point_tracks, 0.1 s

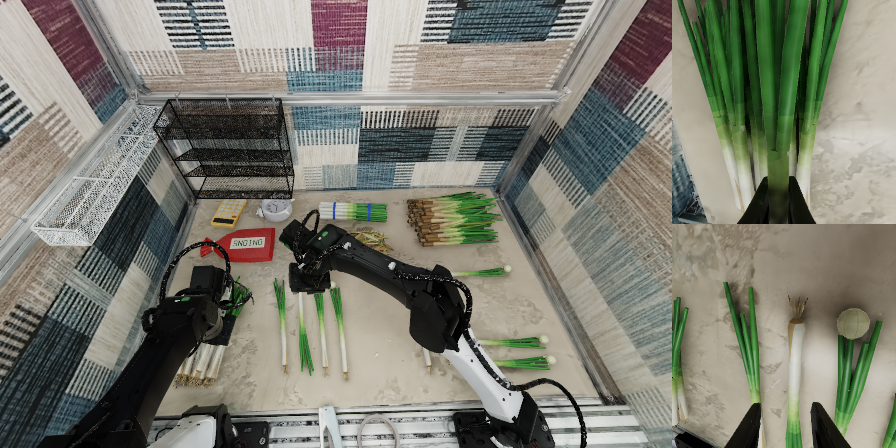R -91 177 793, -32 59 74, 94 10 33, 36. L -299 262 719, -24 46 86, 96 25 14, 13. Camera 798, -1 -63 -78
0: (314.0, 268.5, 0.704)
1: (291.9, 289.6, 0.784)
2: (312.3, 290.1, 0.802)
10: (206.8, 323.1, 0.616)
11: (220.1, 332.7, 0.721)
12: (206.5, 330.0, 0.717)

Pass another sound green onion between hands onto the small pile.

0: (313.6, 272.0, 0.713)
1: (291.6, 292.5, 0.793)
2: (311.8, 293.0, 0.811)
10: (207.7, 324.2, 0.622)
11: (220.4, 333.7, 0.727)
12: (207.5, 331.1, 0.722)
